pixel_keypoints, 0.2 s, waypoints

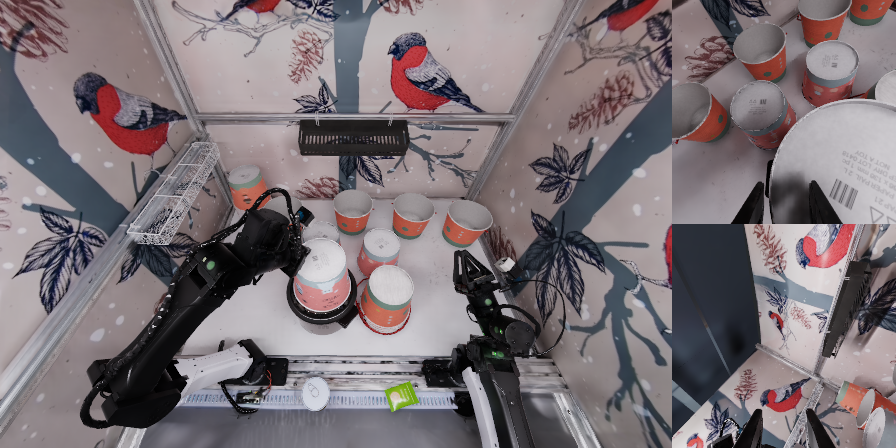R 312 78 612, -34 -93 15, 3 15 99, 27. L -85 62 629, 40 -5 91, 77 55 -31, 27. Camera 849, 0 -66 -75

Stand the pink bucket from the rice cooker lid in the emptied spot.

R646618500629547506622548494 L438548508473543509462530505
